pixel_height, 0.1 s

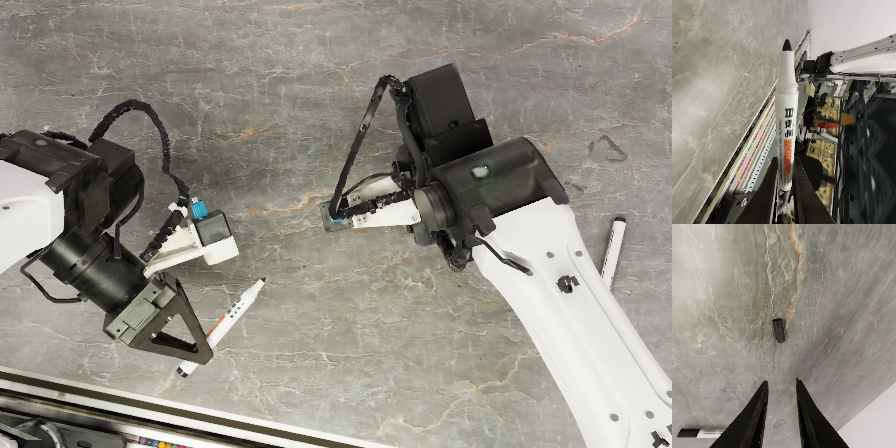R 102 665 125, -5 98 18, -25 -19 95, 28. L -132 619 -44, 67 39 -63, 30 -92 -26, 13. Camera 748, 1 99 13, 100 -1 0

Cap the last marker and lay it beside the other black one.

R406189074494491498501 L195354130498500499487
